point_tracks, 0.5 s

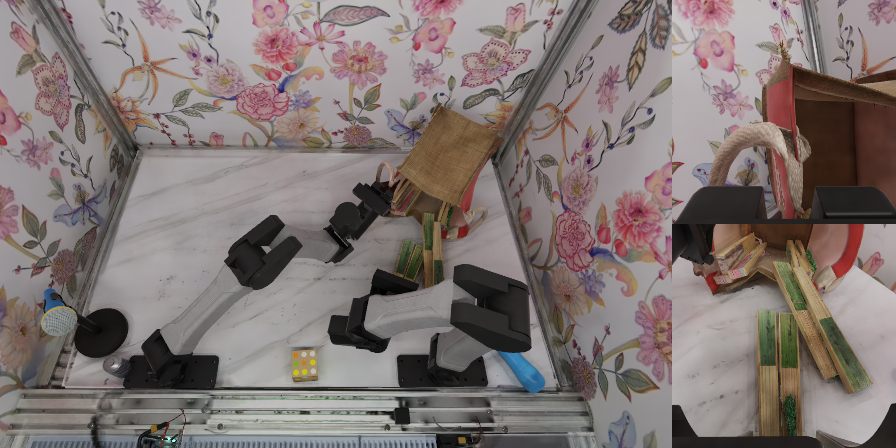R 142 189 941, 40 -40 83, 90 32 -28, 53. L 159 -111 1042, 65 -75 12, 75 63 -18, 6. Camera 932, 2 -54 -84
0: (380.0, 334.1, 0.842)
1: (381.0, 297.0, 0.952)
2: (409.8, 308.5, 0.931)
10: (366.7, 216.0, 1.028)
11: (399.5, 185.4, 1.040)
12: (391.9, 179.4, 1.044)

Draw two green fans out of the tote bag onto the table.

0: (393.6, 328.3, 0.804)
1: (385.3, 292.3, 0.918)
2: (416.8, 298.8, 0.901)
10: (378.9, 208.0, 1.034)
11: (410.5, 176.9, 1.046)
12: (404.6, 172.4, 1.049)
